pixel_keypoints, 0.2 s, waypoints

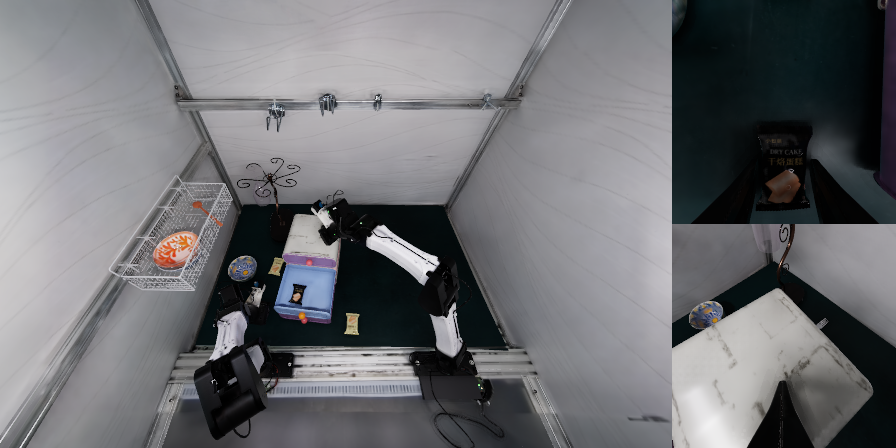R -50 25 838, -53 4 85, 69 -55 46, 0. L -295 340 867, 7 28 96, 99 12 -11, 51. Camera 903, 0 -64 -77

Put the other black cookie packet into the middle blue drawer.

R503511508485514508489510508 L411635501433632501418629500
